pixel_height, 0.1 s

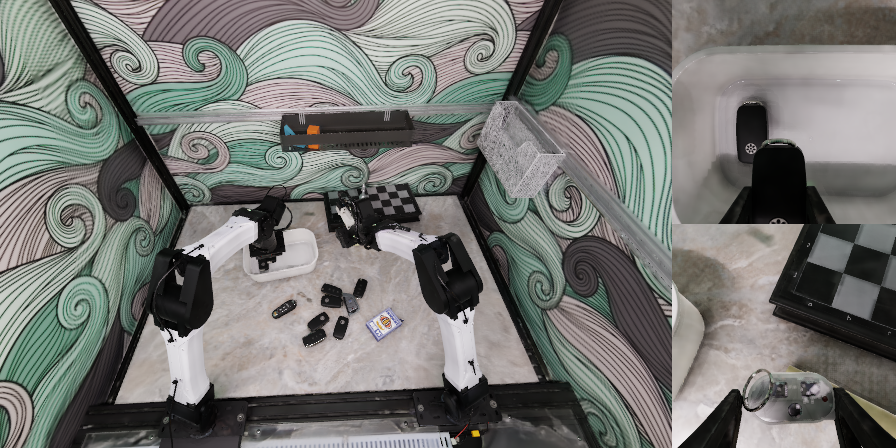R 20 770 616, -36 72 59, 86 1 51, 58. L -223 765 532, -11 95 30, 97 4 23, 33. Camera 856, -1 76 65, 100 2 0

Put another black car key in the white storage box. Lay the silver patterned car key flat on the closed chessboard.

R350222097497510498480 L271247100505501498490
